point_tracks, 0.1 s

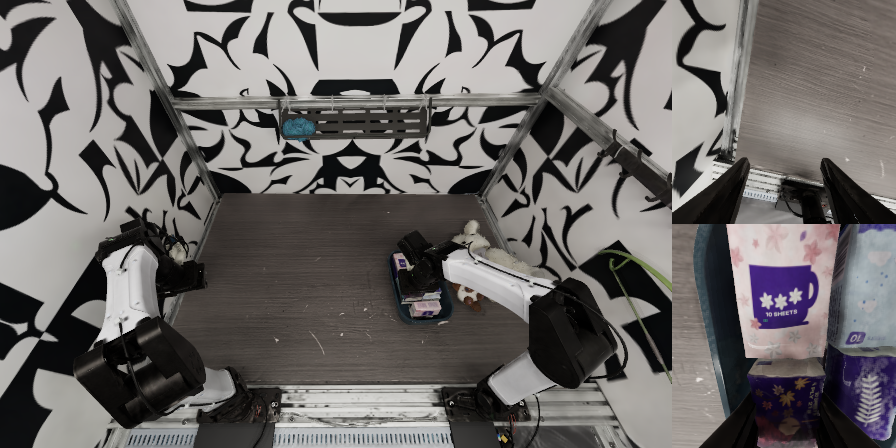R 227 194 790, -1 48 88, 100 -6 5, 41. L -388 169 683, -3 51 86, 97 -21 16, 70. Camera 801, 0 -63 -78
0: (422.2, 275.4, 0.685)
1: (400.4, 288.3, 0.789)
2: (420.1, 286.8, 0.792)
10: (164.3, 272.1, 0.580)
11: (206.8, 284.0, 0.690)
12: (170.8, 292.4, 0.676)

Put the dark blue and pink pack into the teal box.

0: (420.7, 275.6, 0.690)
1: (397.5, 288.6, 0.794)
2: (421.0, 286.8, 0.797)
10: (164.3, 272.2, 0.580)
11: (207.0, 283.9, 0.690)
12: (170.5, 292.5, 0.676)
